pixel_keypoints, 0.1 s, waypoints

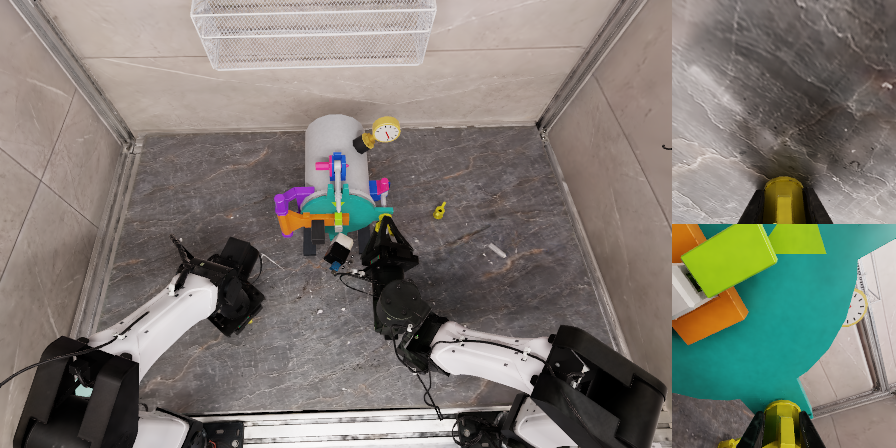R 89 4 707, -1 -89 46, 43 -42 -80, 22. L -194 200 818, 2 47 88, 64 -69 34, 21. Camera 838, 0 -45 -89

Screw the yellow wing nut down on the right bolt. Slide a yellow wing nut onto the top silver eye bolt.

R553596501543508495552498507 L396615499415631497406647502
